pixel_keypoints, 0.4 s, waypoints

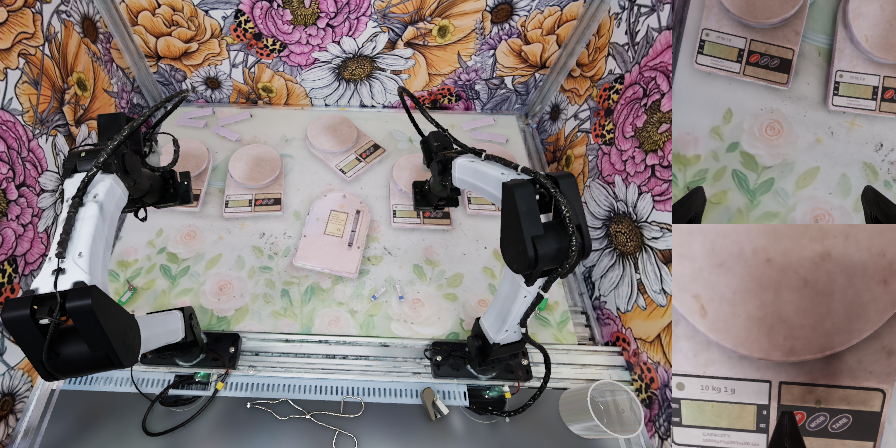R 229 -46 948, 0 27 96, 100 -1 1, 0. L -354 -54 787, -6 12 99, 99 -15 8, 93. Camera 842, 0 -51 -86

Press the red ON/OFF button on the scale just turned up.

R604451504586478503597478502 L306443500360455501302467499
